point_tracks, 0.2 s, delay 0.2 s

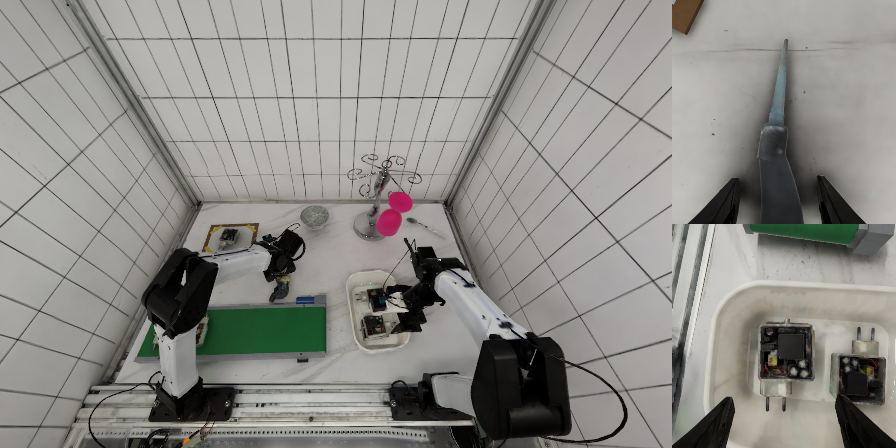R 155 261 693, -46 64 62, -17 -75 64, 77. L -207 164 890, -20 28 94, 89 -34 30, 52. Camera 800, 0 -65 -76
0: (419.4, 297.1, 0.619)
1: (396.4, 334.3, 0.661)
2: (385.6, 300.1, 0.724)
10: (278.3, 265.2, 0.777)
11: (288.3, 265.4, 0.901)
12: (269.1, 273.3, 0.879)

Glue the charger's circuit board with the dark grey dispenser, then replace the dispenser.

0: (419.4, 297.2, 0.619)
1: (396.5, 334.4, 0.661)
2: (385.6, 300.1, 0.724)
10: (278.3, 265.3, 0.777)
11: (286.9, 266.0, 0.899)
12: (270.6, 272.7, 0.881)
